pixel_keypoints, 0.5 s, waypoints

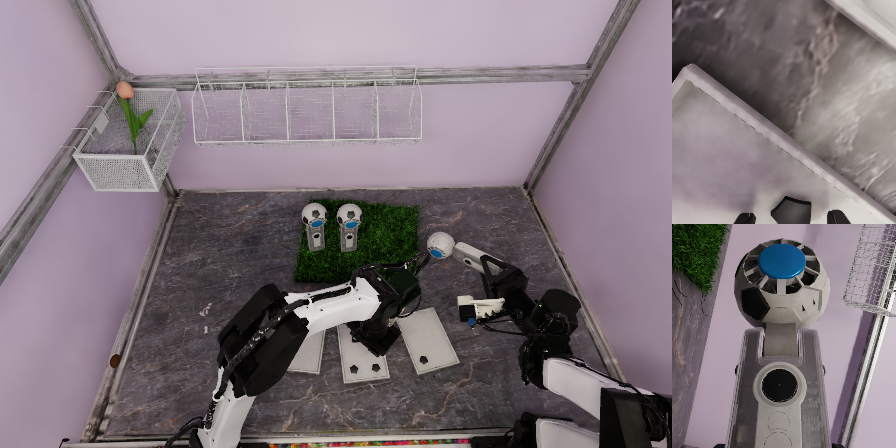R 334 95 844, -37 -66 66, -24 -61 -75, 47. L 84 278 878, 4 63 78, 74 50 -44, 33. Camera 878, -1 -64 -77

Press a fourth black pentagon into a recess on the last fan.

R685628501648567481648559522 L538651521541694518526676514
